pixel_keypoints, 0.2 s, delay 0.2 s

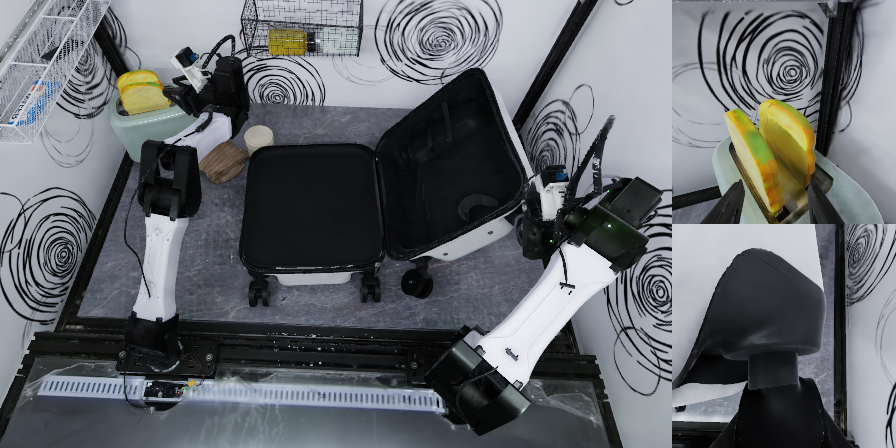R 361 14 721, 4 -9 99, 100 -7 -5, 43. L -399 -334 973, -95 -26 17, 31 -80 51, 44. Camera 894, 2 -51 -86

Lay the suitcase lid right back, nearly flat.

R747516572695491554725484555 L382313501345286502332310501
